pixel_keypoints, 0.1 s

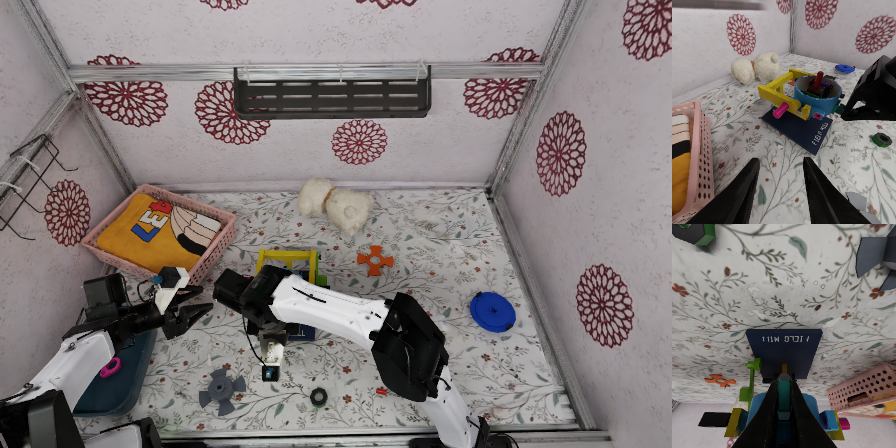R -121 219 840, 1 39 92, -100 -1 1, 10. L -292 164 838, 75 -18 64, 59 61 -52, 45. Camera 900, 0 -65 -76

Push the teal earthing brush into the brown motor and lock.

R436617523448627525440626524 L308640500374630498360595502
